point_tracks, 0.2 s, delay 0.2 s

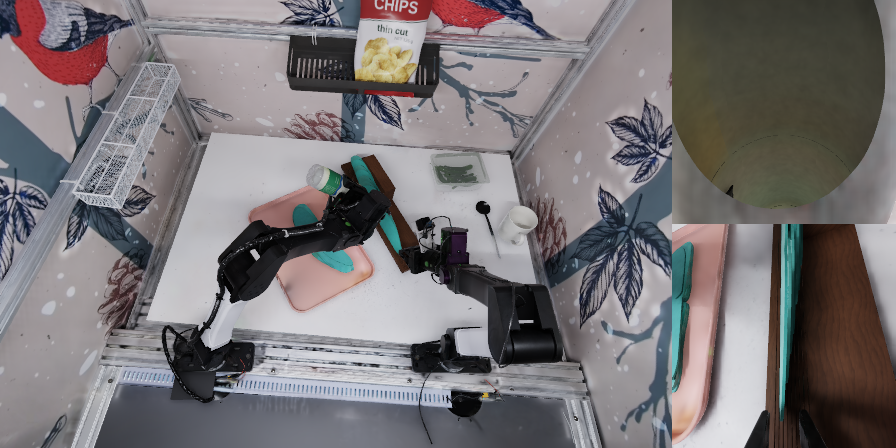R 202 83 1026, -53 -16 83, 85 -16 51, 17. L 10 -106 986, -29 -68 67, -57 69 45, 62. Camera 969, 2 -50 -87
0: (436.6, 262.5, 0.926)
1: (400.4, 253.5, 1.017)
2: (409.7, 251.0, 1.035)
10: (353.4, 214.8, 0.906)
11: (331.2, 197.0, 1.005)
12: (348.0, 175.5, 0.968)

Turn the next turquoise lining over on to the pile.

0: (433.4, 259.8, 0.933)
1: (397.6, 252.2, 1.024)
2: (406.9, 249.8, 1.043)
10: (370.2, 222.6, 0.916)
11: (349.4, 200.4, 1.007)
12: (359.5, 190.3, 0.993)
